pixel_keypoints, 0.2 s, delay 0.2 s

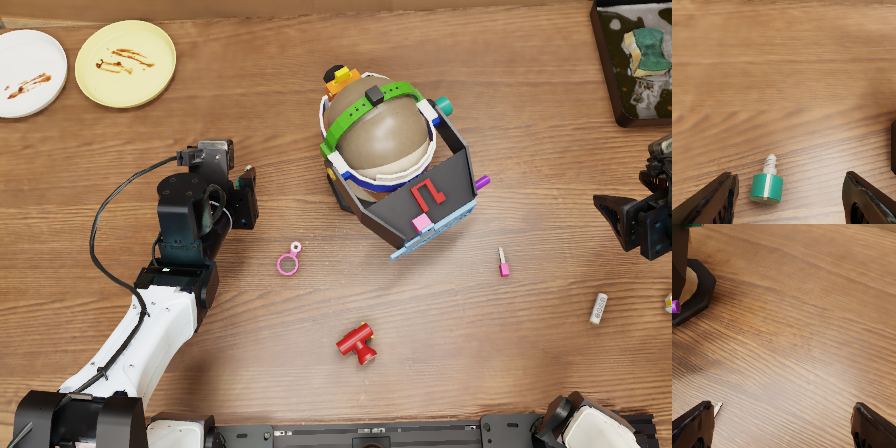R 363 -41 710, -33 -42 84, 89 -44 13, 65. L -152 -73 840, 15 -63 76, 99 5 -15, 51. Camera 888, -3 -33 -94

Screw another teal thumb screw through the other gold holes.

R863513500757474500814428500 L372533562421462557375453553
